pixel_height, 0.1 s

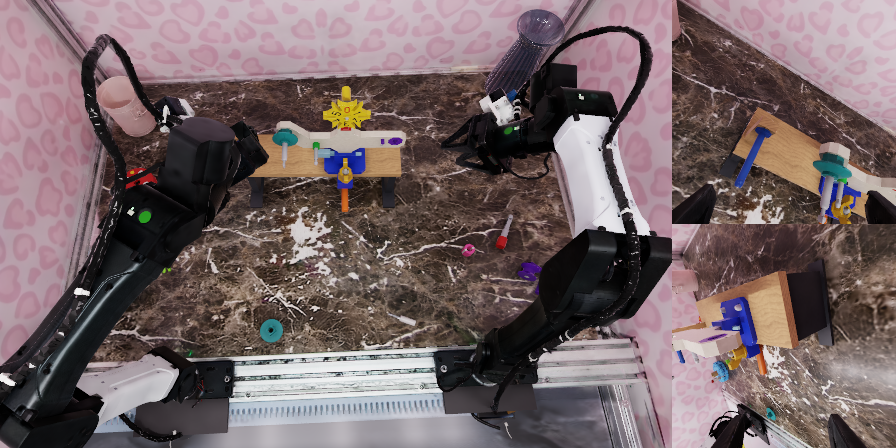R 227 670 391, -68 71 19, 68 71 -19, 53. L -176 574 344, 1 59 81, 85 -43 31, 92. Camera 879, 0 94 34, 100 0 0

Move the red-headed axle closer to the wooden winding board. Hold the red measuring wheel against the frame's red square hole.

R465168186499505483501 L218153275487504503500
